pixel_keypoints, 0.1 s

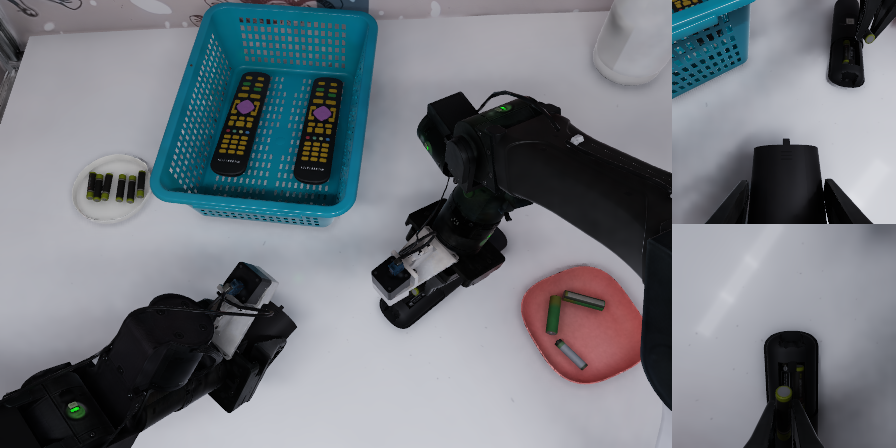R 113 71 716, -25 64 73, -60 -69 41, 9. L -88 124 673, 51 -18 84, 76 56 -34, 50. Camera 724, -3 -47 -88

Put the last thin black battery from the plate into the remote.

R627496508592599508581581503 L348722500445687501404635499
